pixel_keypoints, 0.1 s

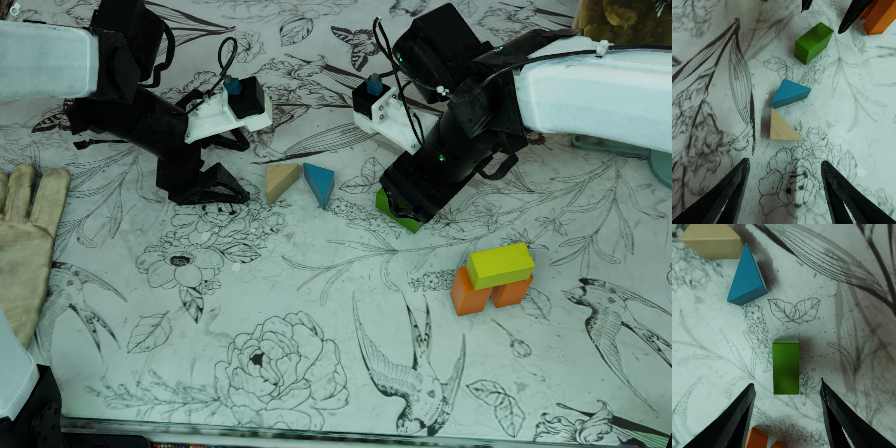R 89 -37 768, -24 34 91, 65 -64 40, 64. L -113 -63 792, 67 35 66, 8 85 -53, 73. Camera 689, 0 -53 -85

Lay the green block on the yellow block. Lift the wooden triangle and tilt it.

R615392523549493519596421520 L331360515417476514414375515
